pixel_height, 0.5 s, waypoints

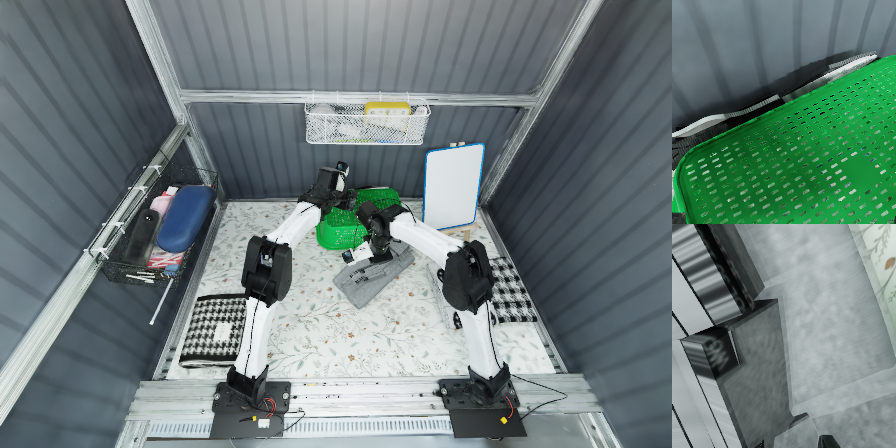R 133 784 515, -4 99 11, -31 -12 94, 22. L 28 672 724, 35 53 77, 91 0 -41, 90. Camera 864, 1 76 65, 100 -1 0

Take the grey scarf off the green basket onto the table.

R375256097503501500508 L342194192500500500500
